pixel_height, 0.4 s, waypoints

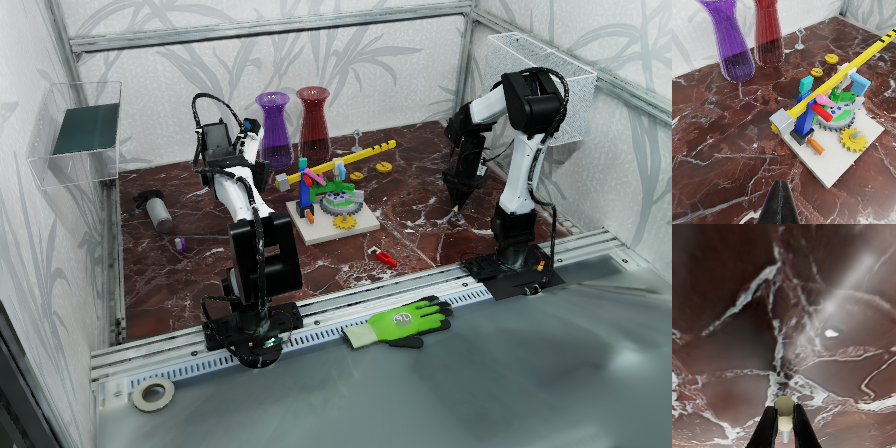R 320 829 1198, -12 98 -15, 77 0 -63, 12. L -172 642 1054, 29 47 84, 95 0 -33, 0. Camera 861, 0 60 80, 100 0 0

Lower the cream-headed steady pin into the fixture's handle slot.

R444188072527473491488 L260173219500500500500
